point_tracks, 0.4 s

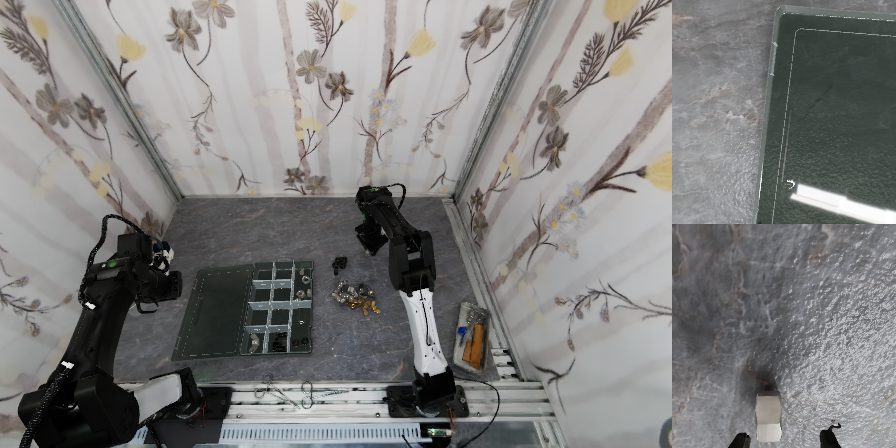R 118 89 1021, 2 67 74, 56 61 -57, 31. L -438 182 793, -5 36 93, 99 -13 10, 20. Camera 887, 0 -64 -77
0: (372.3, 226.7, 0.932)
1: (365.4, 245.0, 1.035)
2: (374.5, 254.5, 1.006)
10: (149.9, 284.1, 0.682)
11: (181.7, 290.3, 0.796)
12: (166.2, 292.6, 0.791)

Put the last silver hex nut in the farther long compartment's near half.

0: (370.6, 229.9, 0.945)
1: (363.4, 246.8, 1.049)
2: (372.5, 256.4, 1.022)
10: (149.9, 284.1, 0.682)
11: (181.7, 290.4, 0.796)
12: (166.3, 292.6, 0.792)
